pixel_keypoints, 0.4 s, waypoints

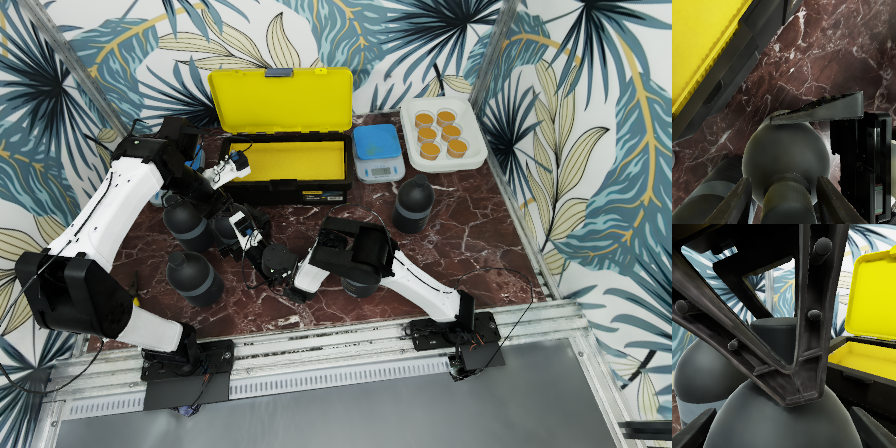R -252 -11 851, -65 -72 23, 75 -58 32, 89. L -252 -43 806, 30 30 91, 62 66 -42, 44. Camera 852, -2 -51 -86

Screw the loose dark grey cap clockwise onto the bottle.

R426548500378512501414475499 L354440487395483492382459488
